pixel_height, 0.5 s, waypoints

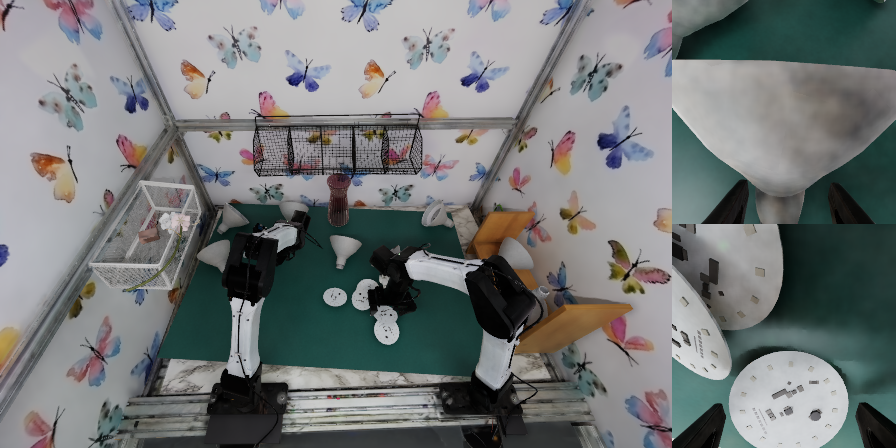R 165 851 384, -12 98 -15, 99 13 5, 92. L -228 840 605, -57 76 31, 44 -3 90, 56. Camera 885, 0 75 66, 100 -1 0

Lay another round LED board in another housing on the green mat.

R386312032500500500501 L272257029496501500501
